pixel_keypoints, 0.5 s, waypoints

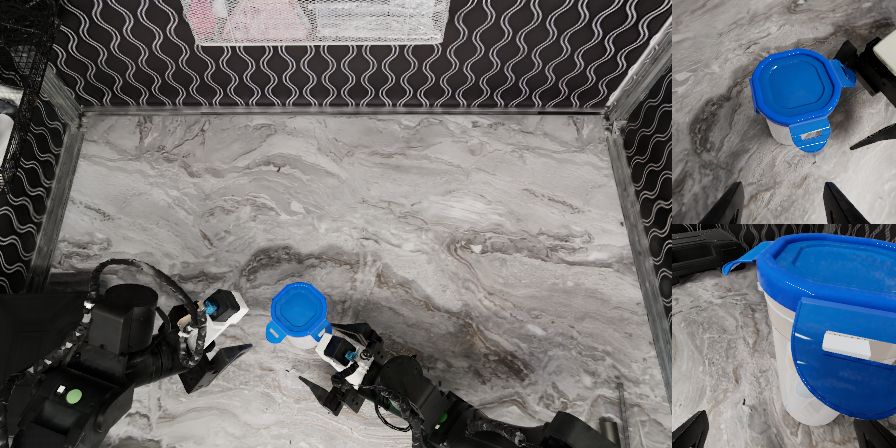R -23 210 823, -80 -27 53, 50 -79 36, 92. L -147 159 741, 65 -8 76, 53 76 -38, 53. Camera 911, -2 -41 -91

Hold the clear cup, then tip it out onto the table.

R519786466449717492513661472 L317672551408691508396618514
